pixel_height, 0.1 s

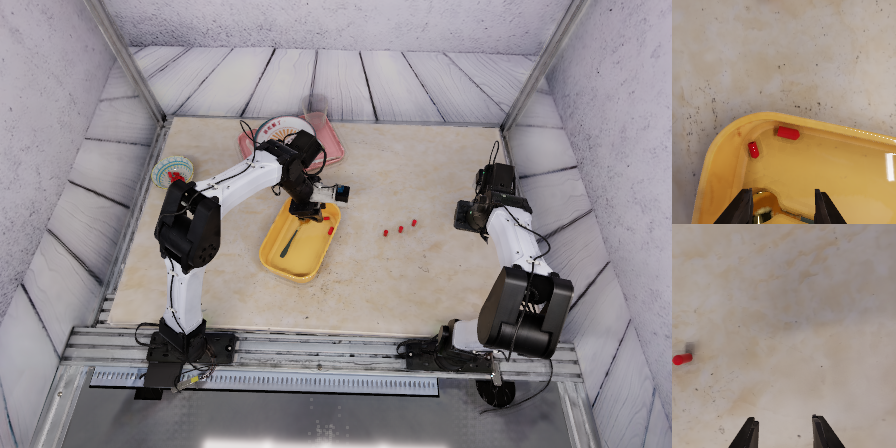R 342 830 471, 8 91 41, 98 1 -20, 29. L -37 847 503, 40 91 -5, -17 2 -99, 34. Camera 951, 1 87 48, 100 -1 0

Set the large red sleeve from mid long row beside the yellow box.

R469221121500501498501 L321214097498501499501
